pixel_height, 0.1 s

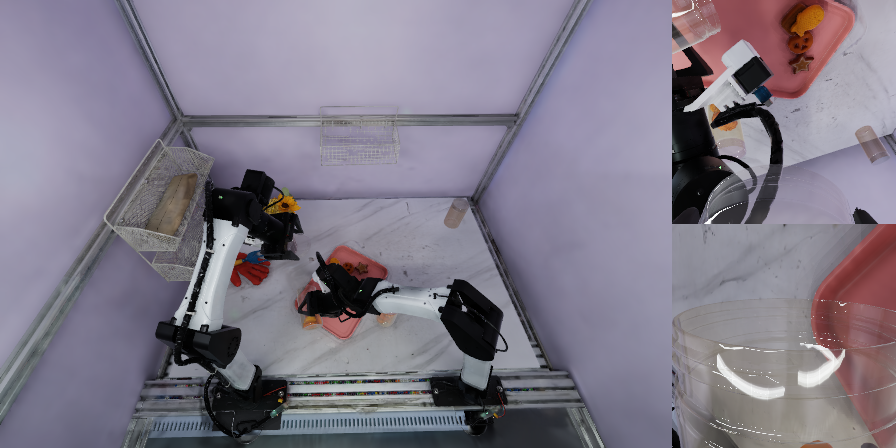R -82 817 325, -72 70 3, 68 70 21, 63. L -103 587 407, 47 86 20, 11 -29 95, 66. Camera 899, 0 78 63, 100 0 0

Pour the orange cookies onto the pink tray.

R306311076462526497488 L297245313500500500484
